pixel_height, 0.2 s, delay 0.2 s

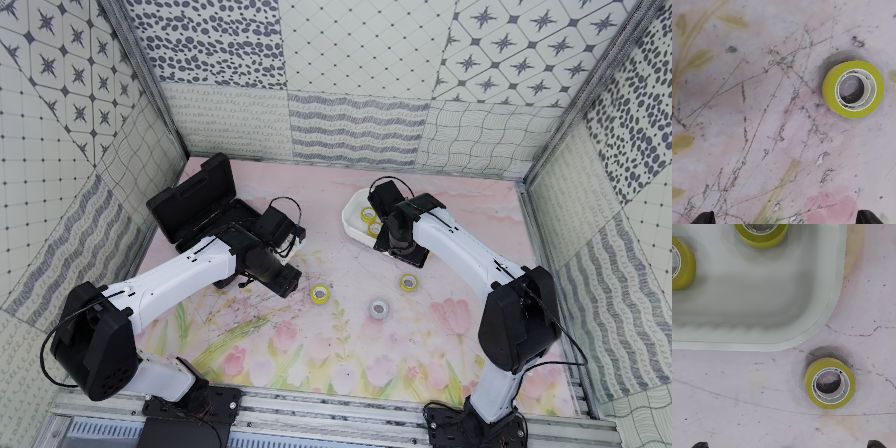R 170 751 443, 16 95 28, 88 -2 -47, 65. L -116 768 379, 20 96 21, 81 -4 -58, 67. Camera 886, 1 82 57, 100 -1 0

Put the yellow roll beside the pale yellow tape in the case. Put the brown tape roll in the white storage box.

R407265136499505501501 L296280135503491503501
